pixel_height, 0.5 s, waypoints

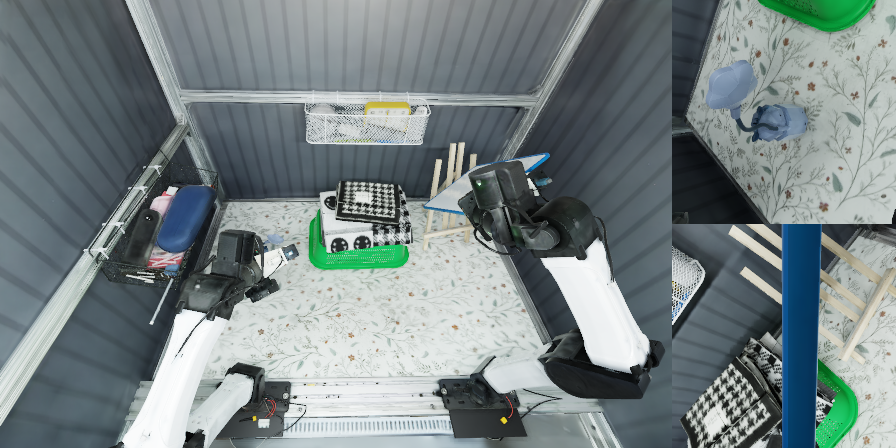R 314 430 432, 19 53 82, 62 59 -52, 6. L -184 598 376, 5 73 69, 44 60 -67, 88. Camera 864, 1 76 65, 100 -1 0

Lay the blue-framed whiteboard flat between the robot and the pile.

R476214462529475481494 L262265266500500500501
